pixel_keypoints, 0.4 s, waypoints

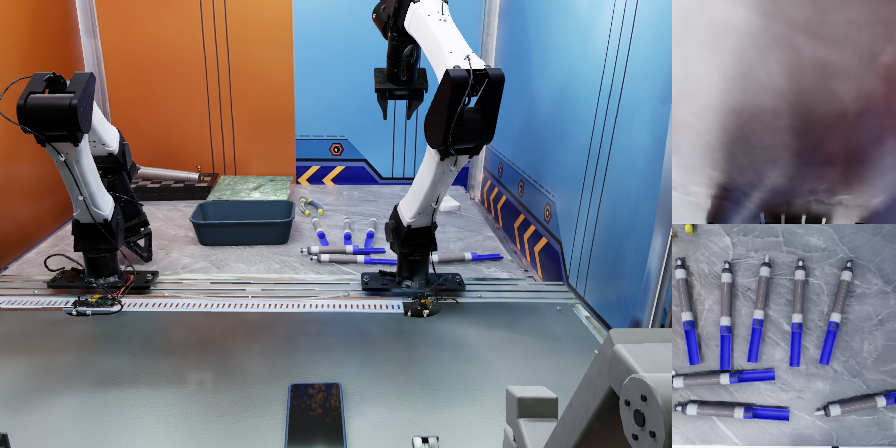R 126 -228 1121, 1 63 78, 100 0 -1, 43. L -429 62 1225, 25 87 43, -41 -31 86, 54. Camera 491, 0 -94 -34

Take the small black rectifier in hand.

R566261500548335500575335500 L289470502309535493311546508
